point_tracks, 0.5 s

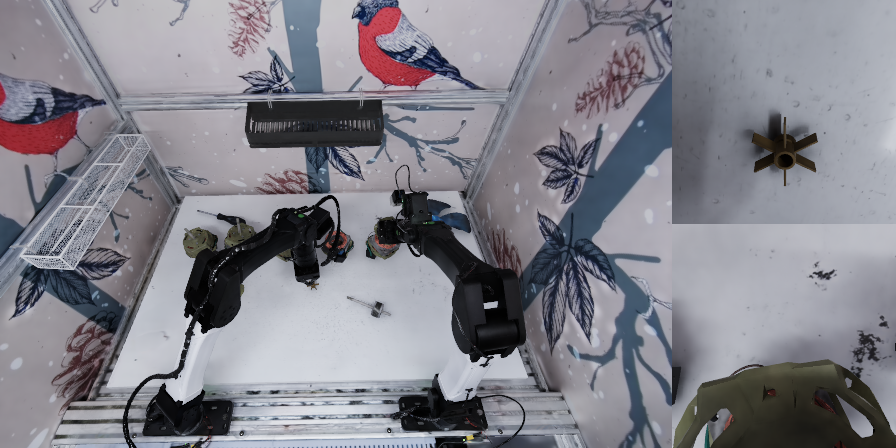R 169 19 937, -20 -1 98, 98 -9 19, 80. L -84 153 922, 1 63 77, 20 76 -62, 48. Camera 880, -1 -64 -77
0: (408.7, 231.8, 0.820)
1: (376.0, 231.8, 0.927)
2: (407.2, 228.7, 0.947)
10: (304.1, 252.5, 0.829)
11: (309.5, 285.1, 0.901)
12: (306.2, 265.5, 0.944)

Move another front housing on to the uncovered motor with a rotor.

0: (405.6, 235.6, 0.839)
1: (375.6, 235.0, 0.948)
2: (402.8, 232.3, 0.965)
10: (304.2, 252.6, 0.829)
11: (309.5, 285.1, 0.901)
12: (306.2, 265.6, 0.943)
